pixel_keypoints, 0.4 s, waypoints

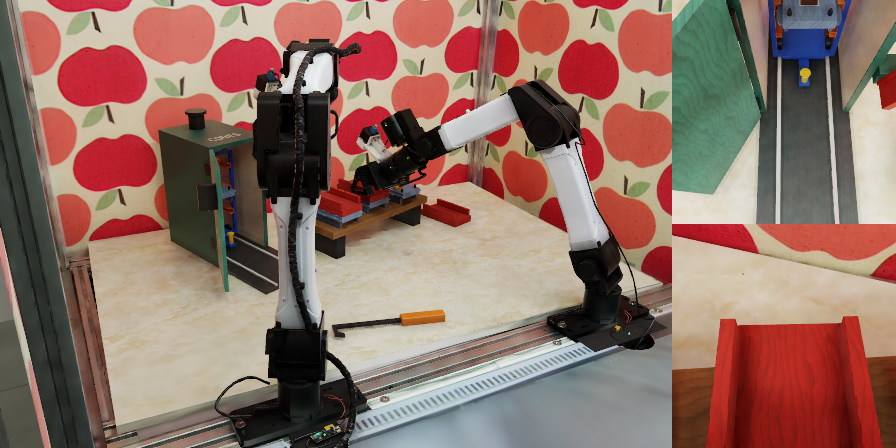R 74 -93 1480, -53 30 79, 75 -27 61, 84. L -116 -140 1177, -50 46 73, 71 -27 65, 79. Camera 632, 0 -92 -40

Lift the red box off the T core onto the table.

R558418511510452510543436512 L468334500457382498419397502
